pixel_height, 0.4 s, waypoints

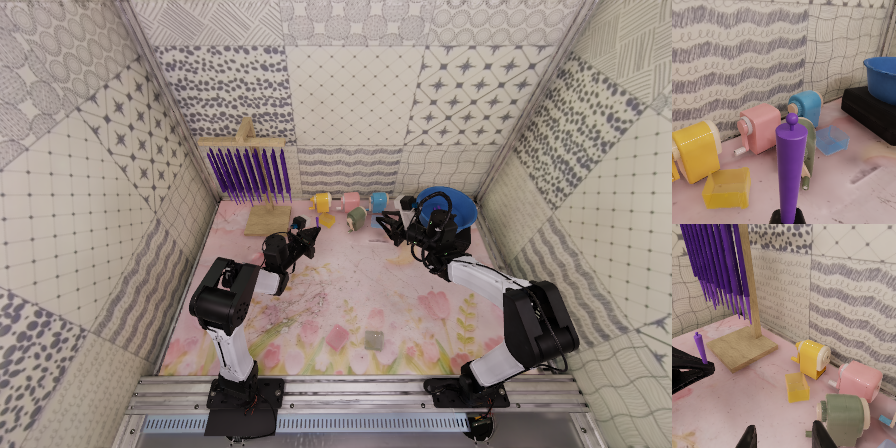R 143 631 544, -75 11 65, 65 2 76, 28. L -64 723 567, 61 5 79, 79 -3 -61, 4. Camera 881, 0 77 63, 100 0 0

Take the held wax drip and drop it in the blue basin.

R359224246508484508501 L345230192505537498496
